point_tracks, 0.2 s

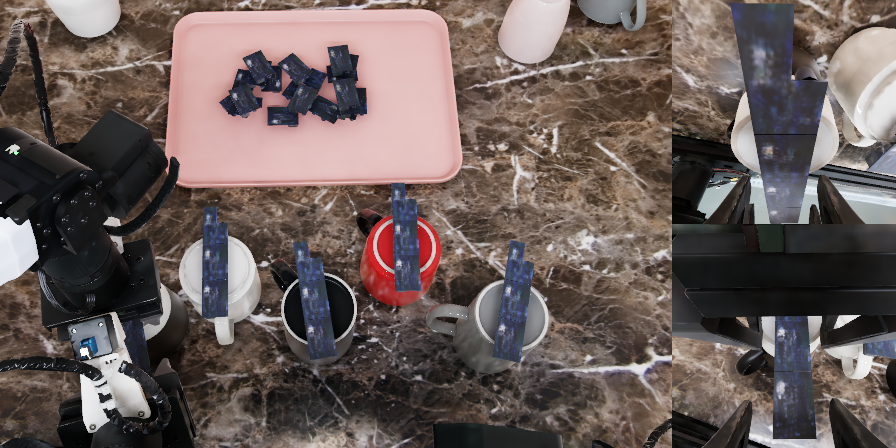R -194 150 658, -20 -38 90, 96 -24 11, 56. L -208 96 677, 3 52 85, 96 -25 12, 47. Camera 787, 2 -38 -93
0: (124.8, 466.6, 0.549)
1: (94.8, 389.8, 0.653)
2: (173.9, 368.8, 0.662)
10: (85.1, 263.5, 0.574)
11: (160.2, 311.6, 0.680)
12: (92.8, 329.3, 0.673)

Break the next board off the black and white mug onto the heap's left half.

0: (125.1, 466.6, 0.549)
1: (94.6, 390.0, 0.653)
2: (174.7, 368.7, 0.662)
10: (85.1, 263.6, 0.574)
11: (160.7, 311.5, 0.680)
12: (92.4, 329.4, 0.673)
